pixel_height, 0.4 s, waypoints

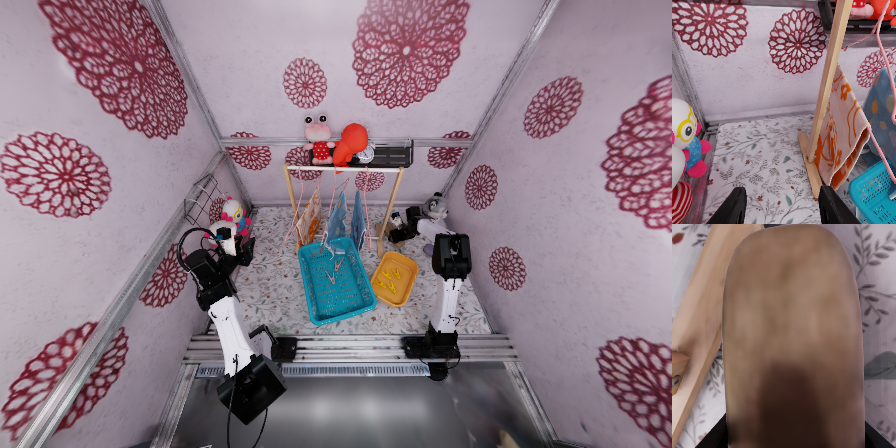R 318 868 613, -25 91 32, 92 12 38, 66. L -323 590 408, 20 19 96, 98 -2 -20, 49. Camera 891, 0 77 63, 100 0 0

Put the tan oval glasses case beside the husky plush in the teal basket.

R403230128501499500494 L246240301500500500501
